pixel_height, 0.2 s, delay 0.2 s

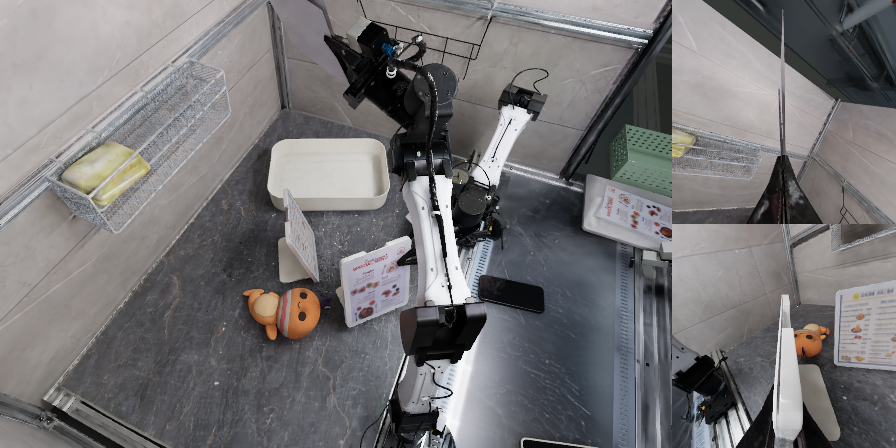R 143 760 470, -88 18 -45, -40 26 88, 14. L -6 320 583, -76 -36 54, 65 -46 61, 2. Camera 955, 0 80 60, 100 0 0

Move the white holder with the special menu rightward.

R413261214477479487486 L332042635500500500498
